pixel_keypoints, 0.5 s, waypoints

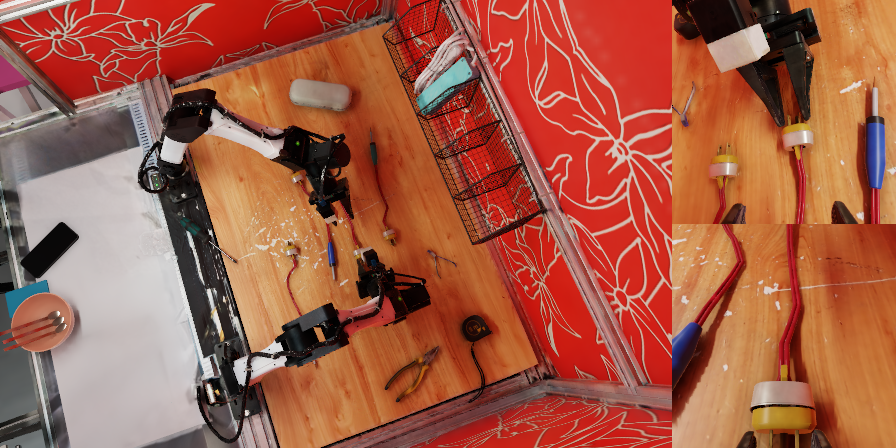R 77 102 1395, -33 -64 69, 93 -35 12, 28. L 17 -17 1331, 44 82 37, -90 36 26, 43. Camera 1400, 1 -26 -97

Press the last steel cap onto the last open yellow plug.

R553621458524576461545564462 L482419488493486488512474490
